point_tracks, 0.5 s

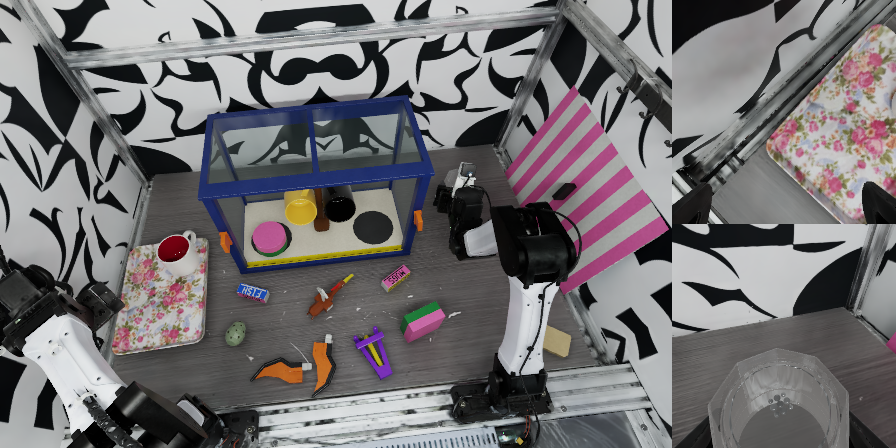R 334 -106 1032, 16 -64 75, 99 12 -12, 74. L -496 194 739, -36 23 90, 63 -66 42, 94. Camera 889, -3 -56 -83
0: (459.7, 212.7, 0.942)
1: (438.8, 184.3, 1.038)
2: (473.4, 187.8, 1.027)
10: (69.8, 322.1, 0.630)
11: (112.3, 300.2, 0.763)
12: (60.2, 344.3, 0.715)

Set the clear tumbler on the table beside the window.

0: (459.6, 212.4, 0.938)
1: (445.9, 184.2, 1.030)
2: (465.4, 186.2, 1.025)
10: (69.8, 322.2, 0.630)
11: (112.5, 300.2, 0.763)
12: (60.3, 344.5, 0.715)
